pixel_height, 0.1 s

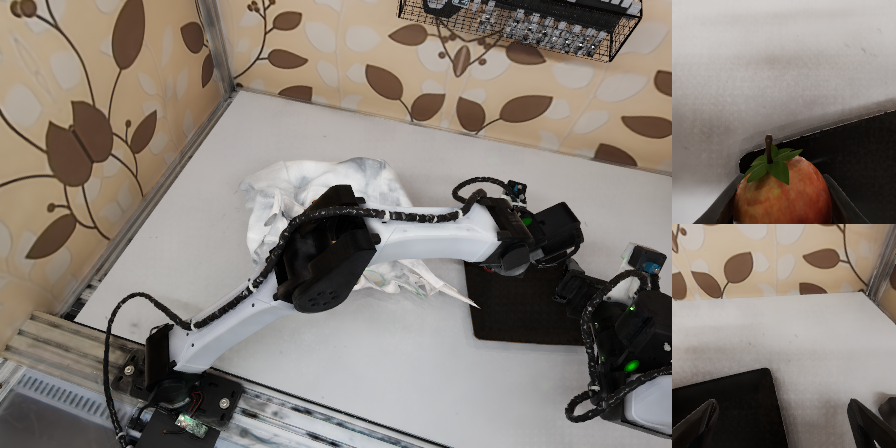R 435 617 361, 29 27 92, 95 6 -31, 93. L 278 653 438, 19 78 60, 94 3 -34, 50. Camera 710, 0 80 60, 100 0 0

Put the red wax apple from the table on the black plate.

R600274093 L489253035501499496493
